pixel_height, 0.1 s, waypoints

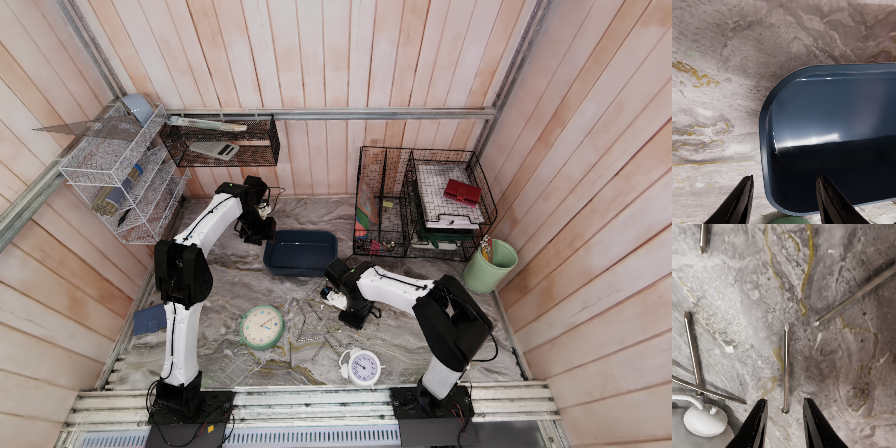R 56 848 327, 2 100 -2, 52 0 85, 26. L -229 777 565, 17 98 8, 99 -17 -3, 45. Camera 882, 0 77 63, 100 1 0

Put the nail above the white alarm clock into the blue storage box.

R355321019501500501499 L267241106500500501499
